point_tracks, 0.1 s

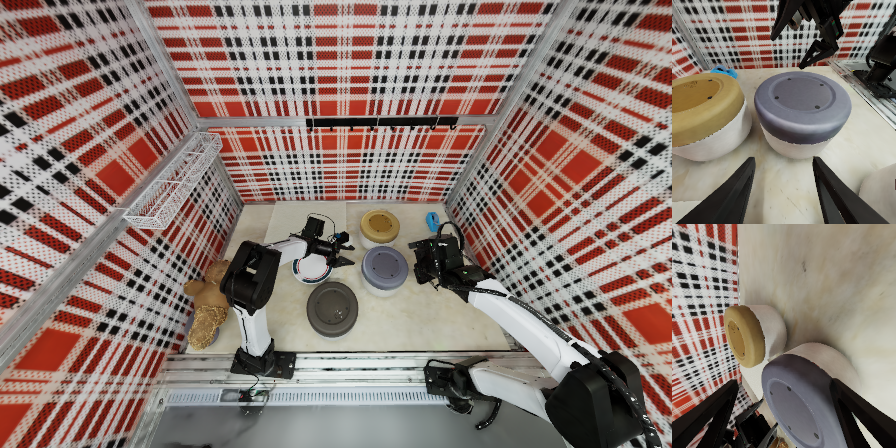R 281 121 727, -13 -5 99, 25 97 8, 93. L 60 123 780, 93 29 24, -7 77 -63, 61. Camera 796, -1 -64 -77
0: (434.1, 266.1, 0.608)
1: (410.4, 242.6, 0.722)
2: (417.1, 272.3, 0.731)
10: (322.1, 247.7, 0.751)
11: (351.1, 265.1, 0.754)
12: (351.6, 246.8, 0.805)

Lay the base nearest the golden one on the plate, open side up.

0: (428.7, 266.6, 0.646)
1: (407.2, 244.0, 0.760)
2: (413.6, 272.2, 0.770)
10: (325.8, 252.1, 0.757)
11: (354.2, 269.9, 0.760)
12: (354.9, 251.7, 0.810)
